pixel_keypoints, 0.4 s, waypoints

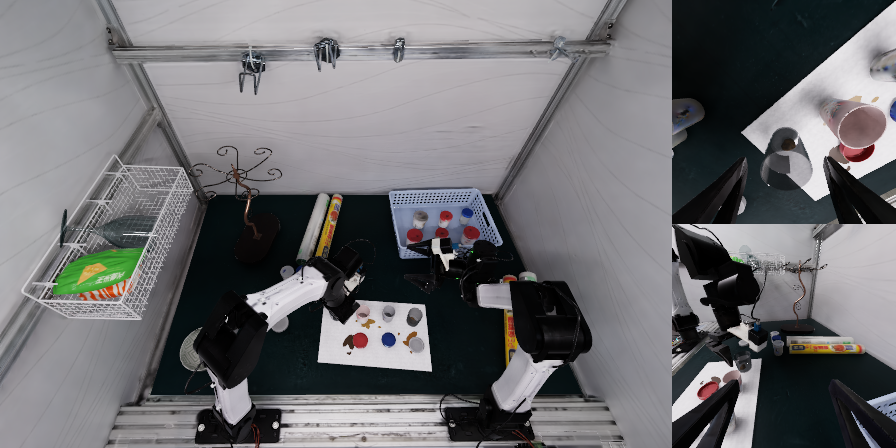R 208 106 864, -98 -15 15, 21 -77 60, 92. L 6 235 889, 13 51 85, 71 56 -44, 79. Camera 905, -1 -62 -78

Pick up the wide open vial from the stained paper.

R618567500573584497575530503 L495606505514645502488607506
